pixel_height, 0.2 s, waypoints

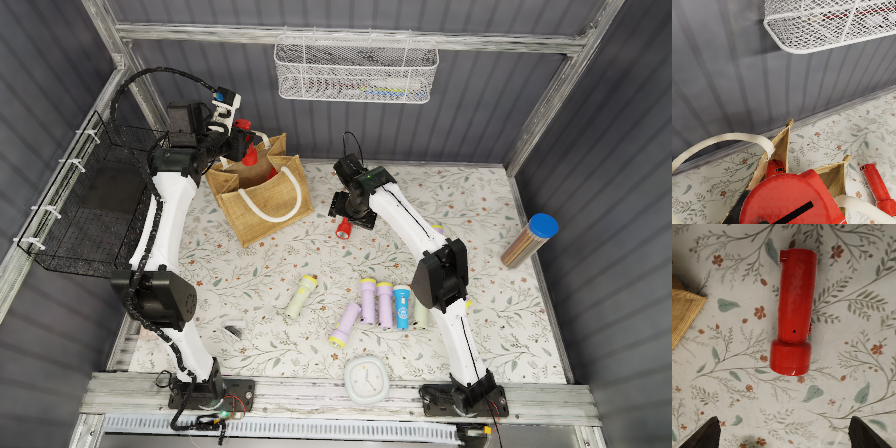R 40 846 541, -17 96 24, 95 22 -24, 75. L -220 623 641, 40 47 79, 90 -3 -44, 36. Camera 968, 0 85 53, 100 0 0

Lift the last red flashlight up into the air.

R349223101495505492501 L242130355504499501464
